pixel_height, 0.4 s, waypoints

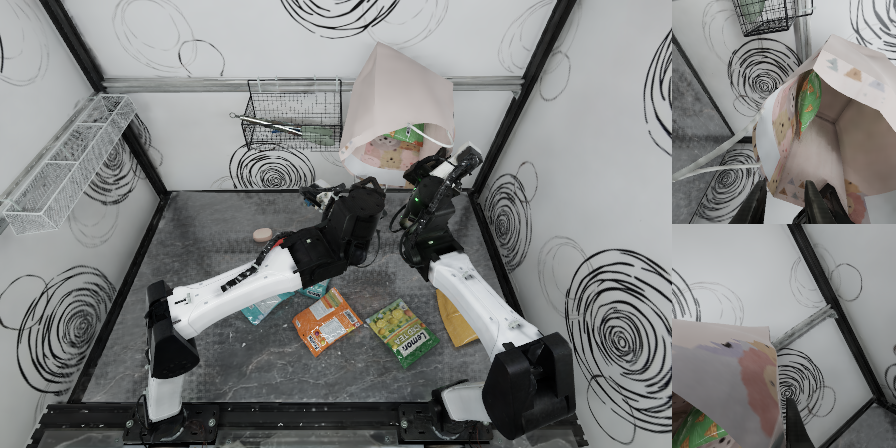R 225 440 554, 42 -20 89, 82 51 -27, 3. L 70 478 491, 25 14 96, 16 -98 10, 27. Camera 879, 0 77 64, 100 0 0

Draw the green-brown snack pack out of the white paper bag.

R445154443507501498498 L375180388507503501499
